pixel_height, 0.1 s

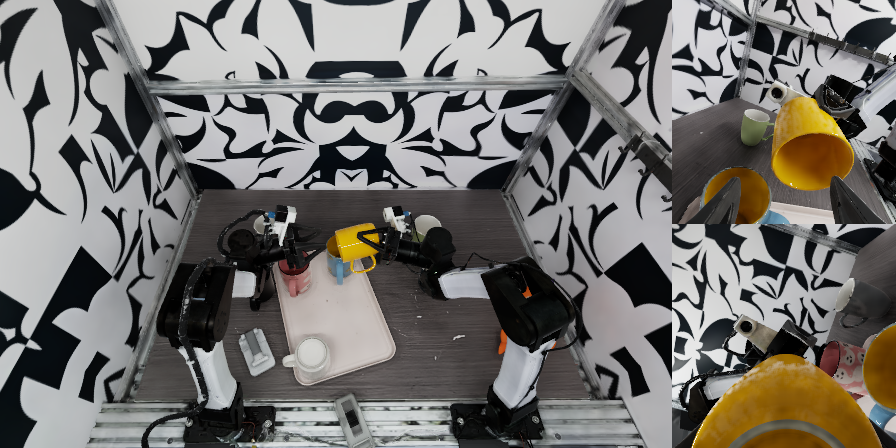R 63 681 488, -97 -7 23, 0 95 32, 83. L -44 681 493, 97 -7 24, 21 -32 -93, 67. Camera 893, 0 78 62, 100 0 0

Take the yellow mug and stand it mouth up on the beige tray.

R362238227507501503478 L319239213500500500501
